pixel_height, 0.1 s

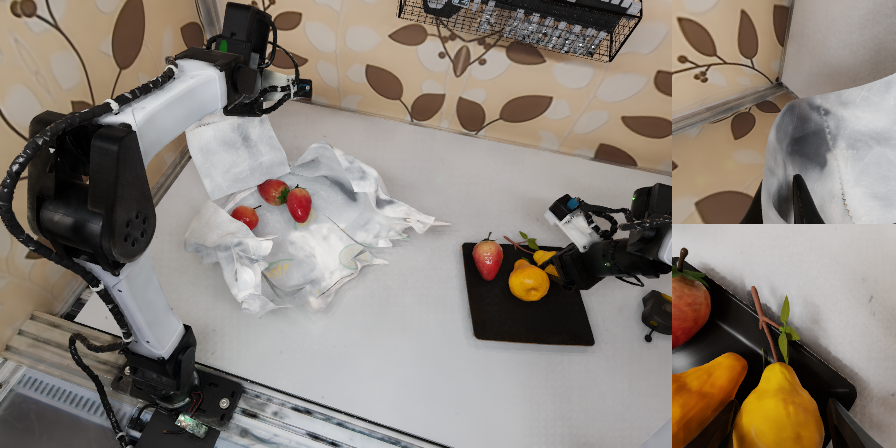R 399 672 416, -31 84 45, 84 3 54, 63. L -169 483 676, -18 61 77, -4 78 -63, 13. Camera 710, 0 80 60, 100 0 0

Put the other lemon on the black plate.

R559262057495500502499 L244088226500500500493
